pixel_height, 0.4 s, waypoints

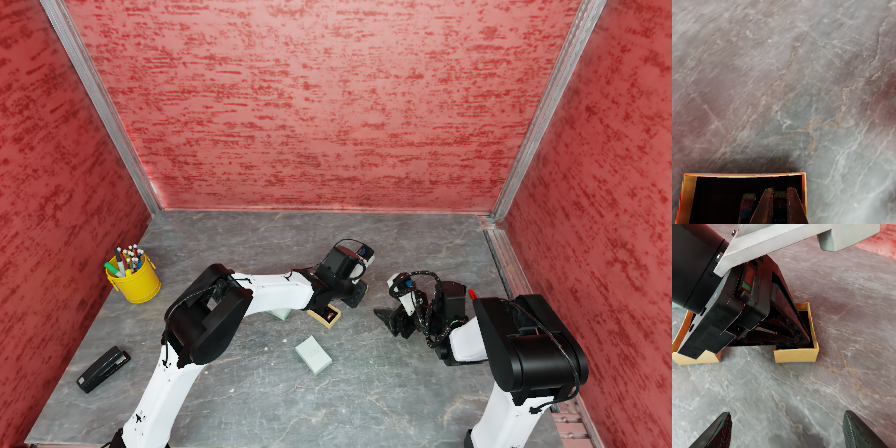R 125 754 470, -68 41 62, 68 1 74, 63. L 60 783 544, 47 71 53, 74 0 -67, 7. Camera 815, 0 71 71, 100 0 0

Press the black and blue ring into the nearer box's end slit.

R387304061500500500501 L358290017501500500496
